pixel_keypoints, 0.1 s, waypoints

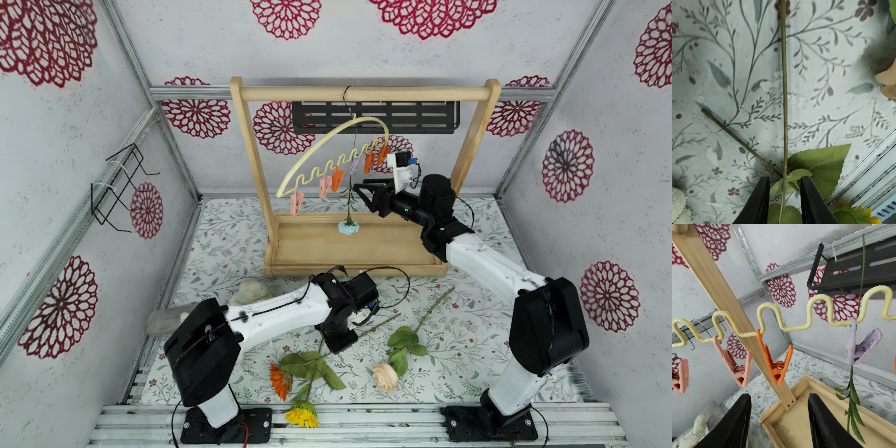R 67 -93 788, -82 -42 38, 53 -32 79, 44. L 1 289 802, 4 63 77, 51 65 -56, 24. Camera 891, 0 -64 -77

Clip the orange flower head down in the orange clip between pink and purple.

R572473501522447504532439497 L498645499503685502495666496
